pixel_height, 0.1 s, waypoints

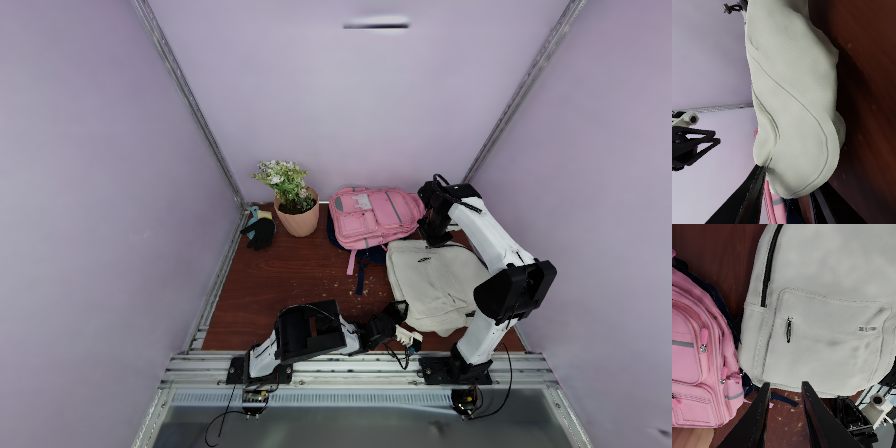R 326 589 409, 17 98 10, 29 4 -95, 30. L 231 733 231, 75 27 61, -23 96 -15, 36. Camera 790, -1 77 64, 100 1 0

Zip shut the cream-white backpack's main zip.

R399231162506528525501 L409303073503503497464
